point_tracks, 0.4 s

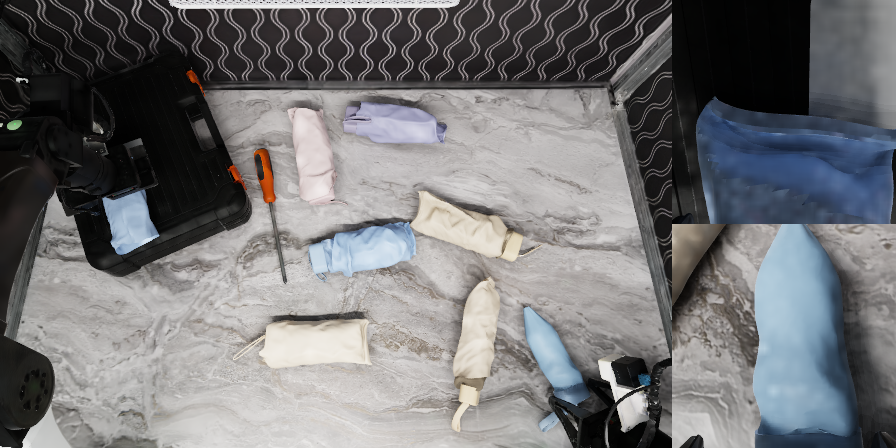R 370 263 659, -35 -28 90, 93 -22 30, 78. L -352 -59 706, -9 11 99, 92 -36 13, 92. Camera 754, 0 -32 -95
0: (657.2, 455.0, 0.552)
1: (552.5, 406.8, 0.645)
2: (601.1, 385.2, 0.673)
10: (86.0, 170.4, 0.588)
11: (154.6, 175.8, 0.713)
12: (87.5, 199.9, 0.699)

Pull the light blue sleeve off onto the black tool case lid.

0: (681.7, 464.2, 0.517)
1: (566.9, 412.2, 0.609)
2: (618.0, 388.8, 0.639)
10: (75.3, 167.6, 0.547)
11: (149.1, 170.3, 0.673)
12: (77.4, 194.2, 0.660)
